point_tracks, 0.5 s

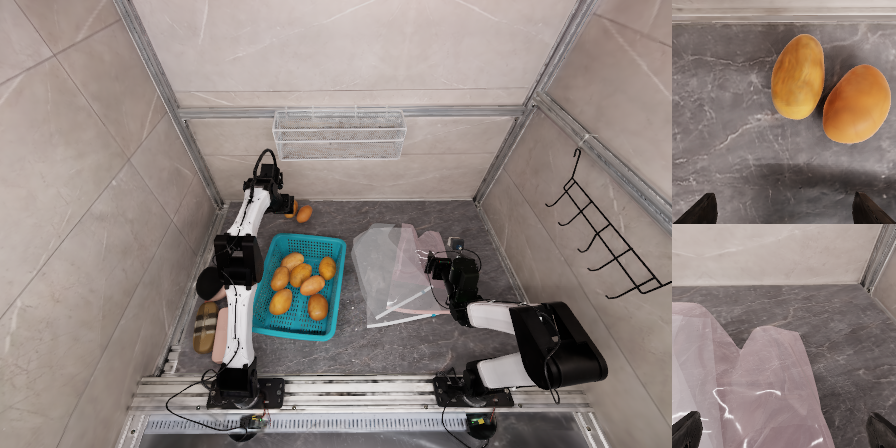R 361 104 902, 13 -51 85, 99 6 -11, 92. L -212 -55 1035, 3 22 98, 100 0 -3, 76. Camera 879, -1 -65 -76
0: (453.7, 280.2, 0.800)
1: (427.5, 254.2, 0.908)
2: (462.7, 256.6, 0.895)
10: (272.2, 200.0, 0.918)
11: (292.9, 209.5, 1.033)
12: (267.8, 209.6, 1.036)

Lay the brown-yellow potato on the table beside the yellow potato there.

0: (453.7, 280.2, 0.799)
1: (427.5, 254.1, 0.908)
2: (462.7, 256.6, 0.895)
10: (276.5, 206.0, 0.852)
11: (299.0, 215.9, 0.966)
12: (272.1, 216.5, 0.971)
